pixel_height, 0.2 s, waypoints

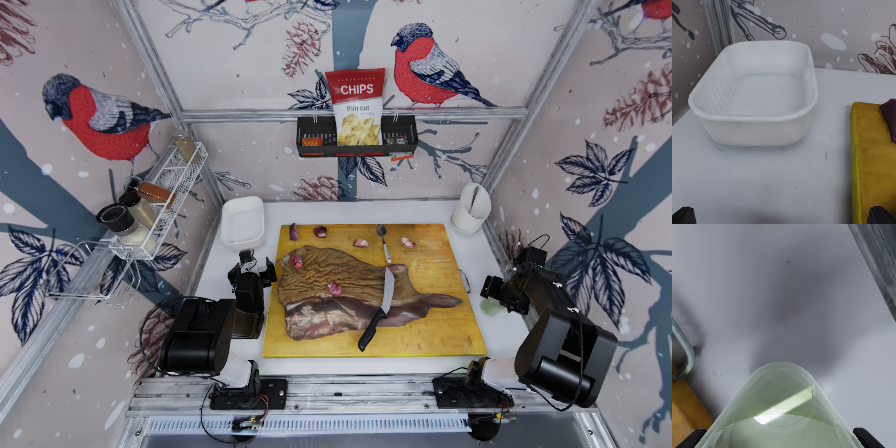R 495 803 367, 12 97 22, 86 1 -51, 71. L -281 770 482, -25 24 94, 97 3 25, 85. Camera 876, -1 76 65, 100 1 0

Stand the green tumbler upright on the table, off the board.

R497302064499500499514 L253263106
